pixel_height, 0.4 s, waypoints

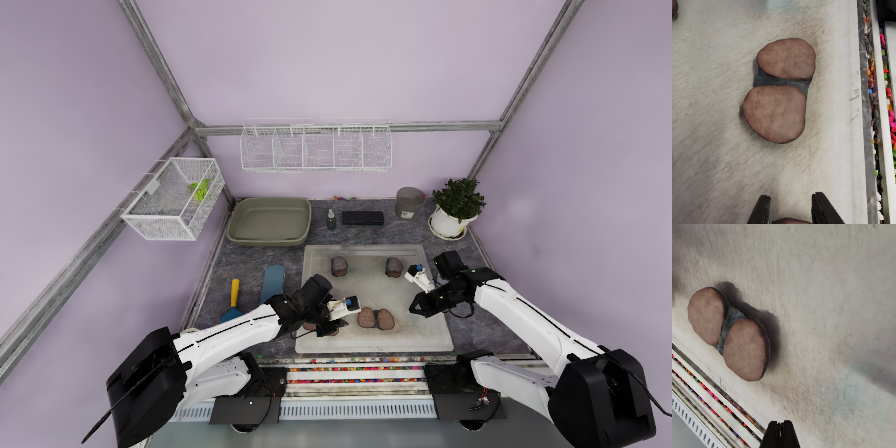R 240 706 231, -50 87 -1, 80 46 38, 0. L 19 711 202, 67 74 7, 13 -2 -99, 23. Camera 795, 0 77 63, 100 1 0

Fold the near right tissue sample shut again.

R405310091499512505500 L345316089501505497499
